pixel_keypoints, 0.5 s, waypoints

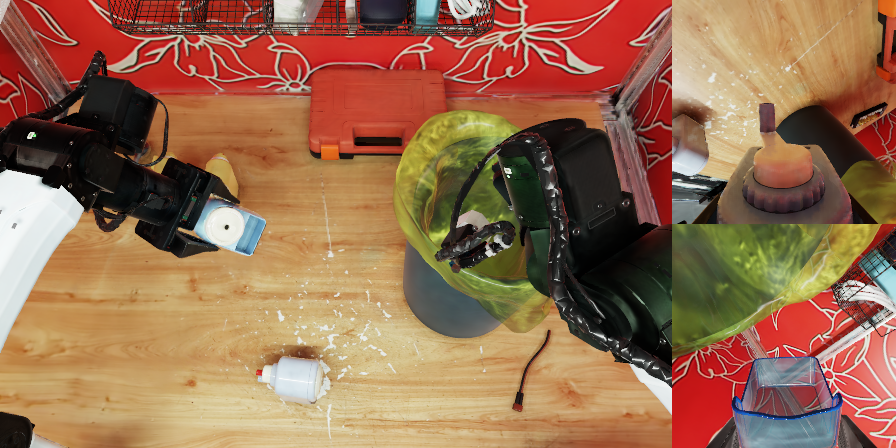R 217 -62 535, 25 -50 83, -66 -71 -23, 53. L -152 -2 676, 54 27 80, 42 -91 2, 58. Camera 838, -2 -47 -89

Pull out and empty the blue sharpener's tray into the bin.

R651571463612468465610429457 L308454499390478499378517500
